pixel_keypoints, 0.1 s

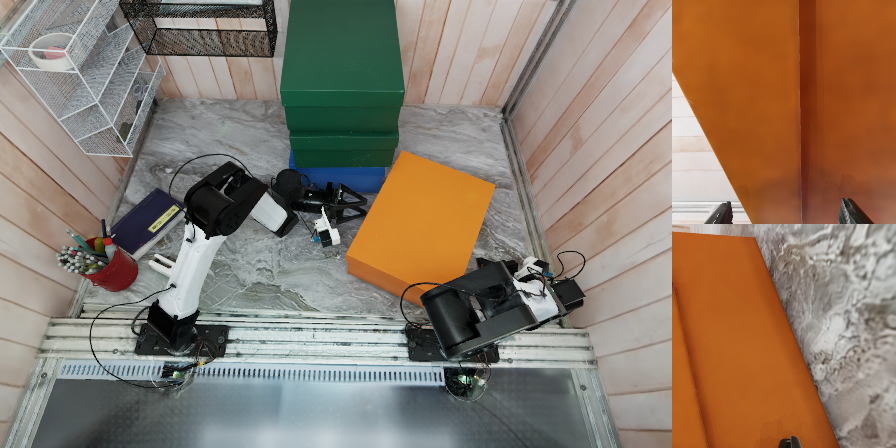R 346 89 874, -19 -49 85, 17 84 52, 0. L 63 -41 912, 99 12 -12, 5 45 89, 51. Camera 860, 0 -49 -87

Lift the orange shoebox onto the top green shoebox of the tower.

R672605499643550498641560498 L477472517523490516524470526
